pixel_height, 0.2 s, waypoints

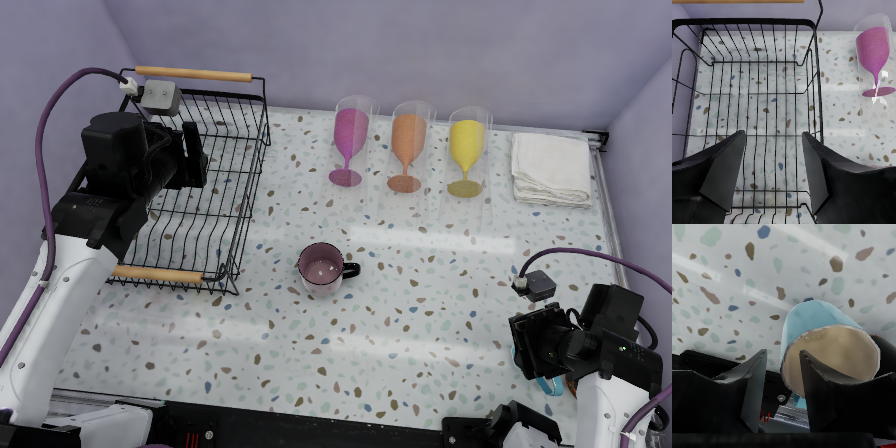R 330 772 127, -11 93 36, 95 0 30, 36. L -255 593 419, 8 49 87, 100 1 -10, 57. Camera 867, 0 90 44, 100 0 0

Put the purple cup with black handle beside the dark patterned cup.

R528355097498500500499 L185156275500500500499
